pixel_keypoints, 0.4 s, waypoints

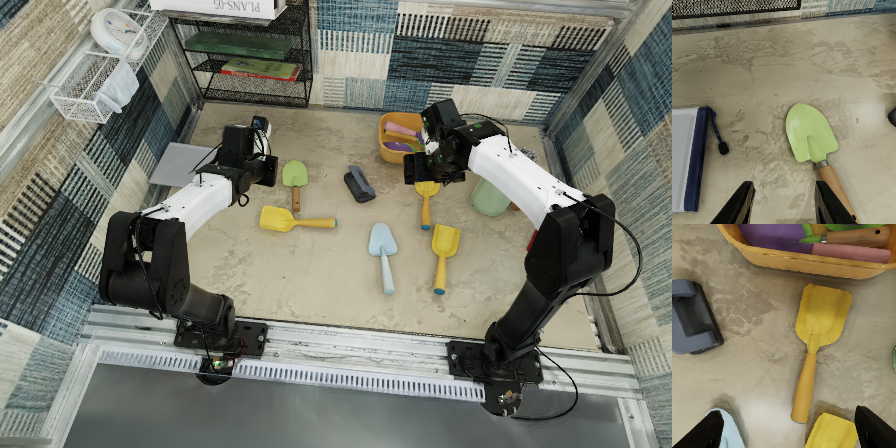R 218 -118 883, -5 10 99, 100 -6 6, 87. L -173 -150 909, 17 -29 94, 97 21 -11, 41. Camera 845, 2 -51 -86

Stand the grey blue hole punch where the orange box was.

done
